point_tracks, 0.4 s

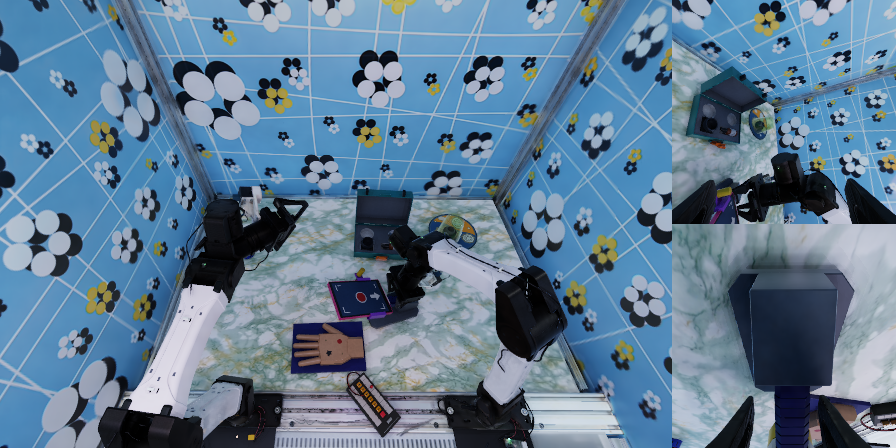R 173 212 874, -23 68 70, 30 73 -61, 46. L -92 -18 698, 68 -40 62, 40 -50 -77, 91. Camera 883, 0 -64 -77
0: (412.2, 273.7, 0.791)
1: (390.7, 287.2, 0.895)
2: (400.4, 307.2, 0.854)
10: (252.3, 238.6, 0.624)
11: (303.8, 203.0, 0.656)
12: (289.4, 228.1, 0.741)

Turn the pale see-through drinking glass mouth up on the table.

0: (417.4, 259.7, 0.774)
1: (401.2, 270.3, 0.891)
2: (415.7, 294.3, 0.844)
10: (252.3, 238.6, 0.624)
11: (303.9, 202.9, 0.655)
12: (289.4, 228.2, 0.741)
